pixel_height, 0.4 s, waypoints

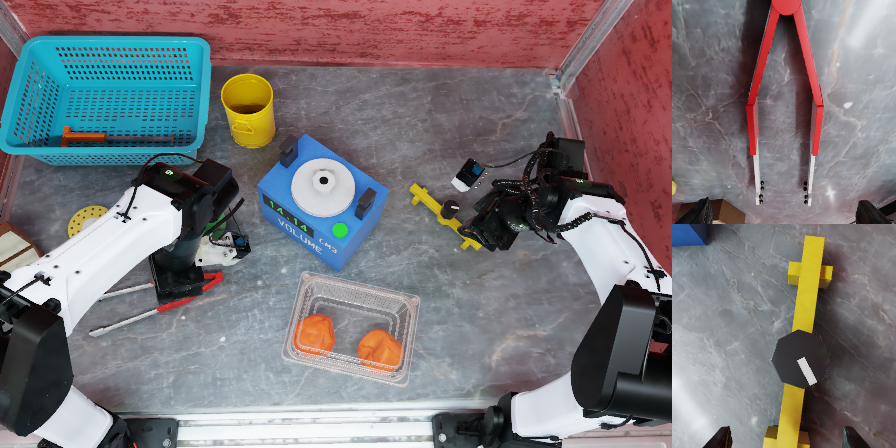R 285 771 345, -41 87 29, 59 1 81, 48. L -225 764 228, -32 94 -11, 34 0 -94, 67. Camera 851, 5 92 39, 100 -6 0

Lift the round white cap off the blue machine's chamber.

R428199194485504492512 L169277087500500500501
